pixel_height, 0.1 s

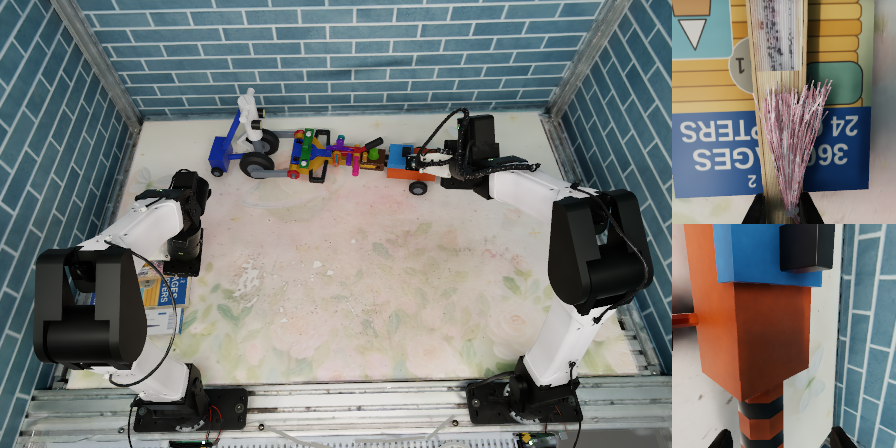R 249 737 605, -4 70 71, 4 -71 70, 55. L -329 783 363, -32 95 0, -7 -3 100, 20. Camera 833, -1 86 51, 100 1 0

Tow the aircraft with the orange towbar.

R449161096500500500501 L181270051498499502483
